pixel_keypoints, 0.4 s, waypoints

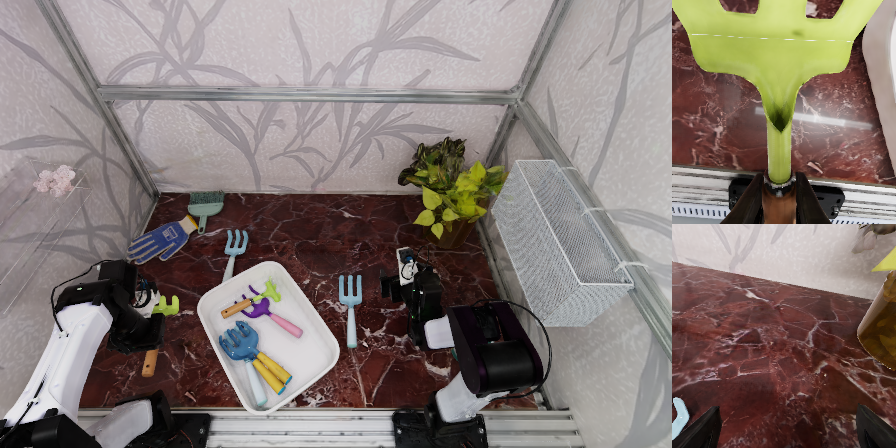R 176 125 945, -16 -48 86, 97 -22 6, 94. L -411 271 772, 0 60 80, 99 -11 8, 21. Camera 884, 1 -64 -77

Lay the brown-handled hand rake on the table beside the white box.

R579610500 L307673586336698571328698577
